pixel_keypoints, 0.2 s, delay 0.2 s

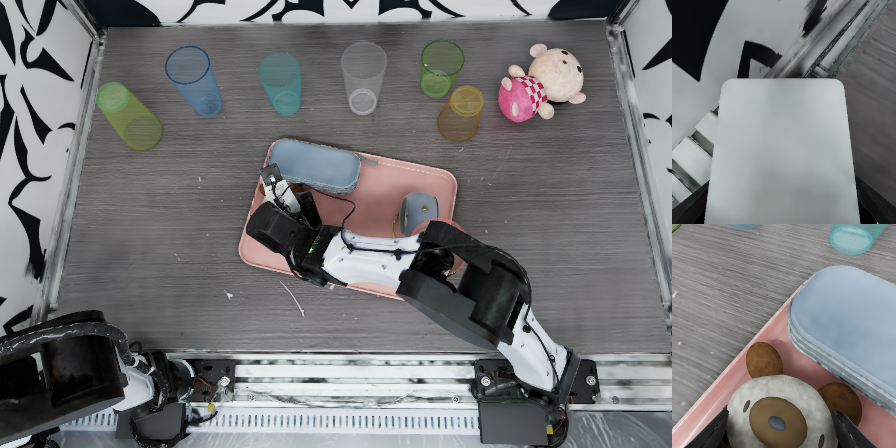R -105 -37 907, -30 -46 84, 91 -40 11, 61. L -499 252 829, -35 -24 91, 80 -58 16, 89. Camera 873, -3 -31 -95

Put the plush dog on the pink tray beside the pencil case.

R460516500421487499468457502 L201774499239689497192739500
